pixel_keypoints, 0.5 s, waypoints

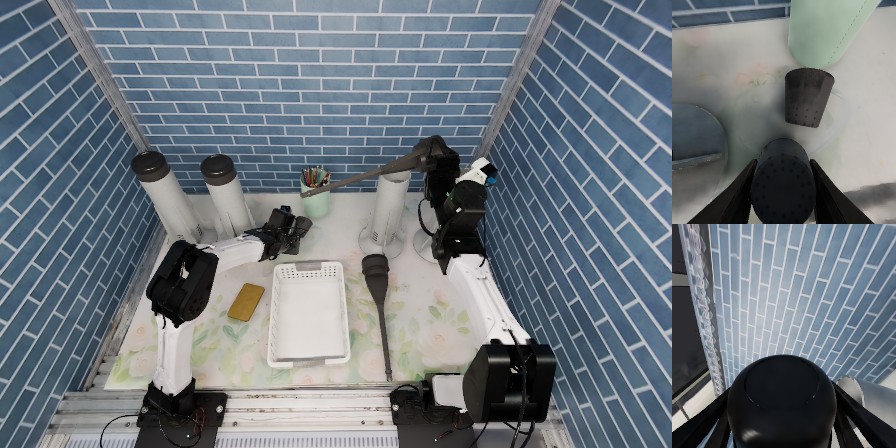R 230 -159 715, -7 -88 47, 23 44 87, 86. L -162 59 1032, 9 1 100, 99 11 -9, 55. Camera 881, 1 -64 -77

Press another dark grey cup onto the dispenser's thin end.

R609463500598385526596412477 L425524391453506387445510396
